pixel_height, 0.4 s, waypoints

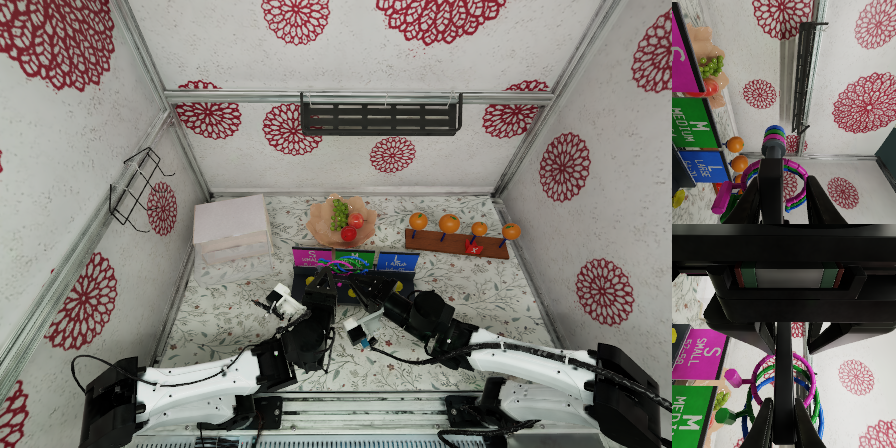R 43 620 336, -80 1 60, -1 -100 0, 14. L -19 613 343, 17 0 99, -2 -100 0, 31. Camera 894, 0 78 63, 100 0 0

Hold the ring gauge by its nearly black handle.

R357281277493500506486 L324293278500500510501
